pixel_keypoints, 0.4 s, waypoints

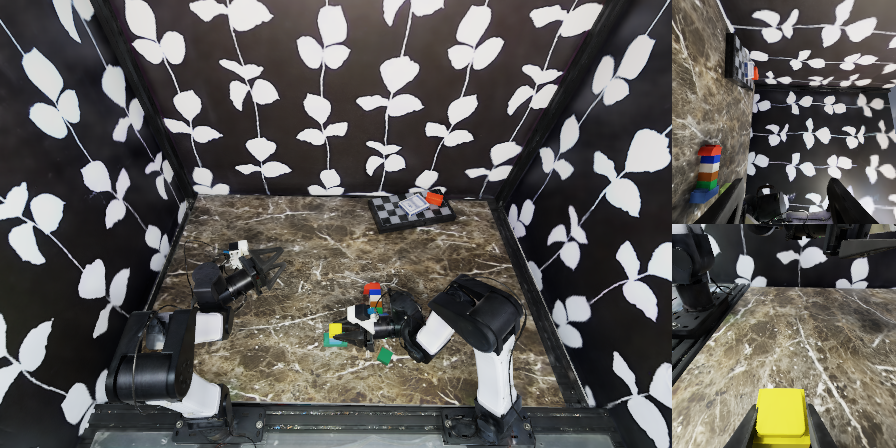R 6 274 844, -99 11 13, 0 -77 64, 31. L -144 90 835, 78 -47 41, 1 -66 -75, 60. Camera 898, 1 -64 -77

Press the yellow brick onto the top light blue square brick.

R549655502502683491502638514 L401591501442541503446565497
